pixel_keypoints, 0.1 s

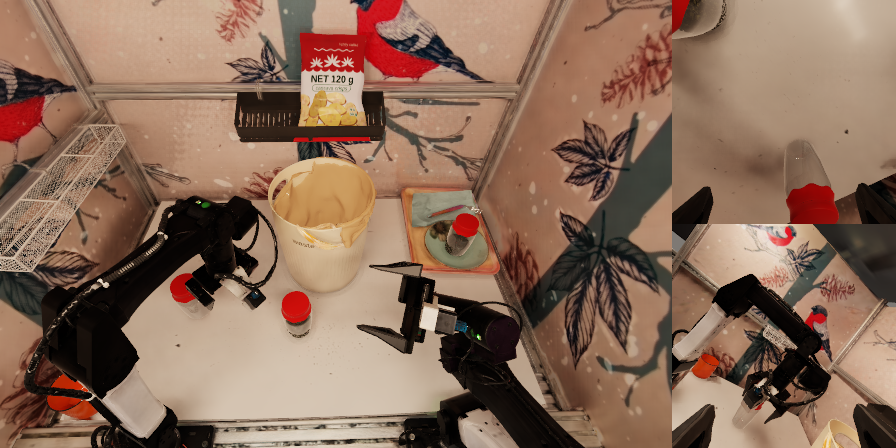R 57 120 535, -95 -23 -20, 22 -97 7, 93. L -248 149 751, -12 67 74, -62 53 -58, 93. Camera 841, 1 -67 -74

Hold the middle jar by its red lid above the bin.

R601629500528664500542557501 L398553484381622492424572492
